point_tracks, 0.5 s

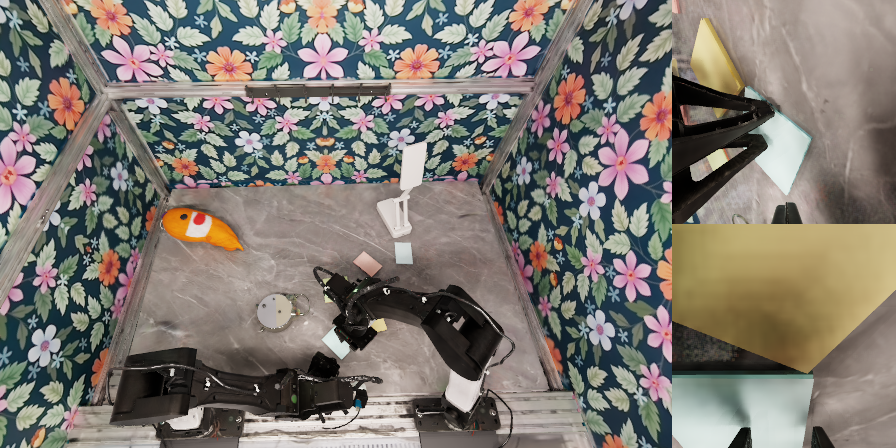R 33 320 954, -17 71 69, 72 56 -40, 31. L -9 347 895, 33 -10 94, -32 93 21, 0. Camera 988, 0 -57 -82
0: (357.9, 320.1, 0.872)
1: (341.4, 337.0, 0.964)
2: (355.4, 350.3, 0.944)
10: (313.8, 387.7, 0.782)
11: (331.2, 365.8, 0.897)
12: (333.7, 359.0, 0.892)

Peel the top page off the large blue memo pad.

0: (359.6, 321.7, 0.872)
1: (347.2, 342.6, 0.958)
2: (352.7, 347.9, 0.950)
